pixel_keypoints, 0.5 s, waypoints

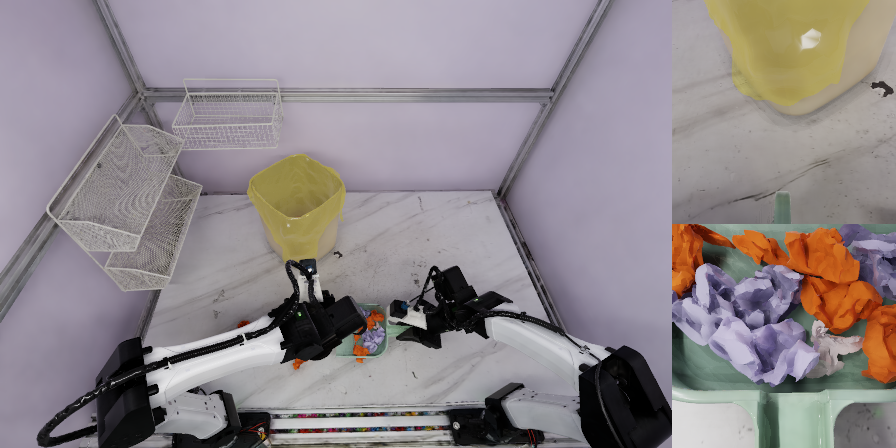R 162 266 838, -65 43 62, 9 -77 63, 24. L -69 153 768, -19 -31 93, 98 -5 18, 8. Camera 893, 1 -63 -77

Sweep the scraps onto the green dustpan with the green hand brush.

R596670456557683487558672468 L431652474429598469420597465
